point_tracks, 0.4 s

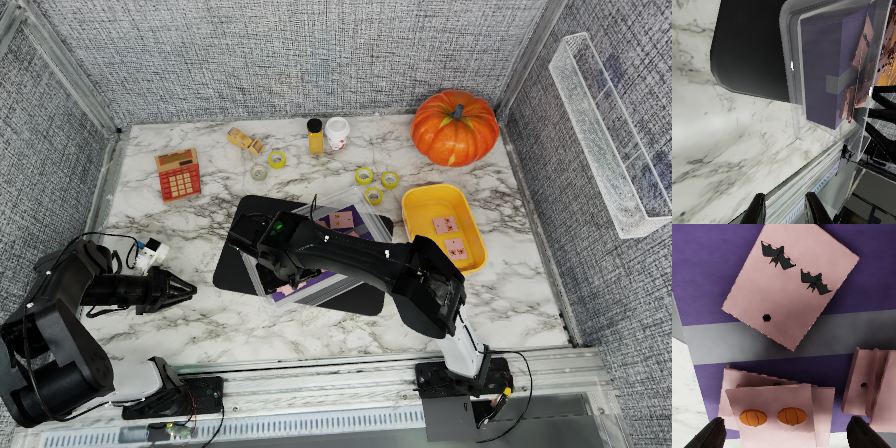R -99 117 848, -4 37 93, 93 -32 17, 68. L -311 144 816, 75 16 65, 62 -50 -60, 24. Camera 889, 0 -48 -88
0: (286.9, 262.2, 0.737)
1: (271.5, 284.5, 0.841)
2: (310.0, 270.4, 0.856)
10: (125.6, 290.0, 0.739)
11: (192.4, 288.4, 0.803)
12: (184.1, 296.8, 0.830)

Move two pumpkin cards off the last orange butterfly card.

0: (287.4, 264.7, 0.746)
1: (271.9, 286.6, 0.849)
2: (310.4, 272.5, 0.865)
10: (125.6, 289.9, 0.739)
11: (192.5, 288.5, 0.803)
12: (184.1, 296.9, 0.830)
